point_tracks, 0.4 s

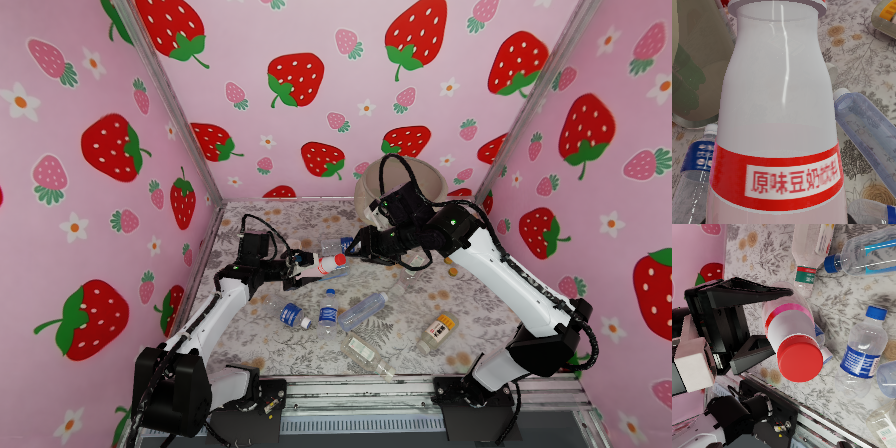R 52 73 652, -66 34 67, 75 30 58, 52. L -60 128 770, 85 6 52, 16 92 -36, 52. Camera 883, -1 -64 -77
0: (398.4, 239.4, 0.572)
1: (346.8, 250.9, 0.631)
2: (368.0, 258.0, 0.674)
10: (273.7, 270.6, 0.708)
11: (316.5, 281.9, 0.757)
12: (313.1, 256.9, 0.784)

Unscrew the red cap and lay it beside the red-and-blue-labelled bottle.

0: (395.7, 239.1, 0.577)
1: (344.4, 249.4, 0.636)
2: (365.6, 257.6, 0.678)
10: (272.9, 270.6, 0.704)
11: (316.6, 280.0, 0.751)
12: (314.2, 258.1, 0.771)
